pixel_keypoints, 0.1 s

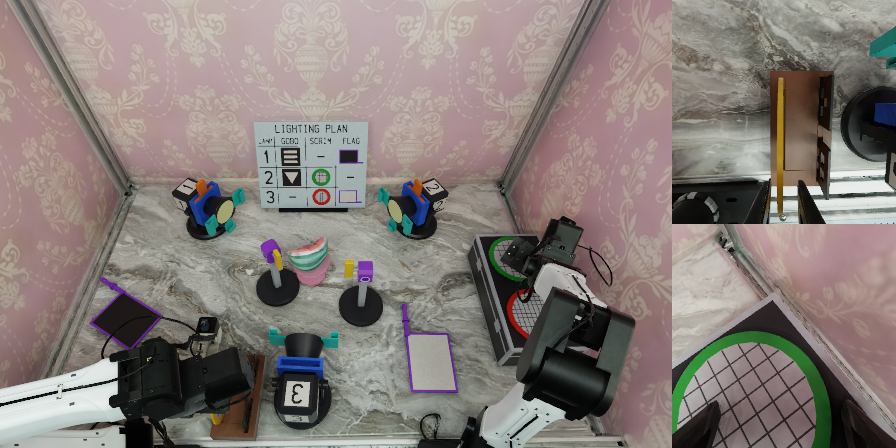R 454 88 930, 30 -1 95, 82 52 -25, 87. L -219 294 719, 0 33 94, 100 2 0, 18. Camera 879, 1 -63 -77

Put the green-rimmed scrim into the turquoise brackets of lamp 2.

R704566501671538502717578500 L353750481388744484364742484
